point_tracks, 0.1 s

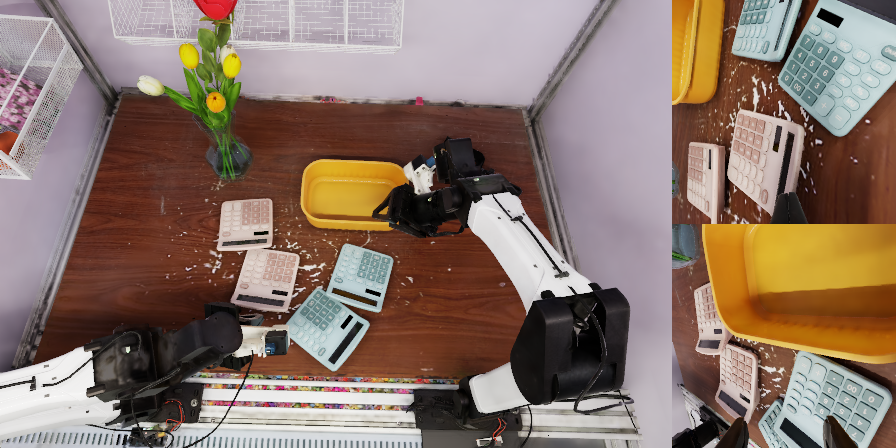R 99 -12 788, -63 15 76, 74 38 55, 46. L -143 170 711, 44 -12 89, 4 99 11, 0. Camera 840, 2 -44 -90
0: (435.7, 207.3, 0.697)
1: (374.3, 211.5, 0.770)
2: (396.9, 224.5, 0.806)
10: (206.9, 345.0, 0.605)
11: (256.4, 324.4, 0.712)
12: (255.7, 313.6, 0.710)

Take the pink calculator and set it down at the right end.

0: (435.6, 207.3, 0.696)
1: (374.2, 211.1, 0.769)
2: (396.7, 224.3, 0.805)
10: (206.0, 344.9, 0.606)
11: (255.6, 324.4, 0.714)
12: (255.0, 313.6, 0.711)
